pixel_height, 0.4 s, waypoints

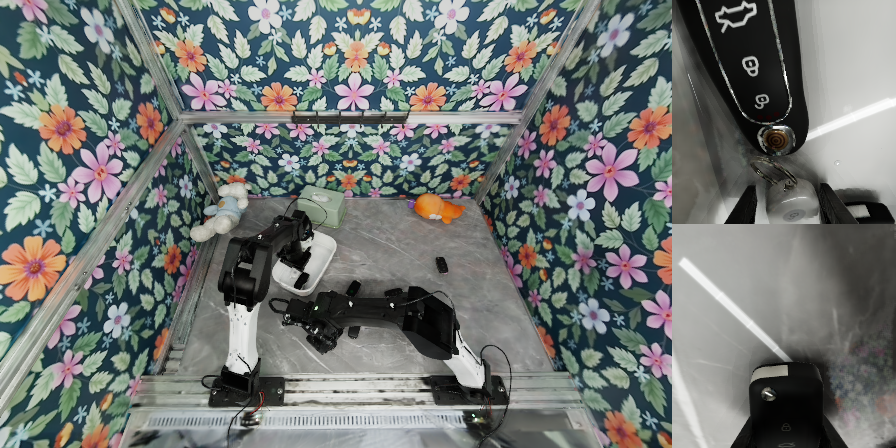R -24 880 251, 1 100 0, 65 -1 76, 33. L -139 881 509, 0 100 1, 89 0 -46, 41. Camera 896, 0 78 63, 100 0 0

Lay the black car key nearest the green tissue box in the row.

R329337047499500499483 L297268018499500501501
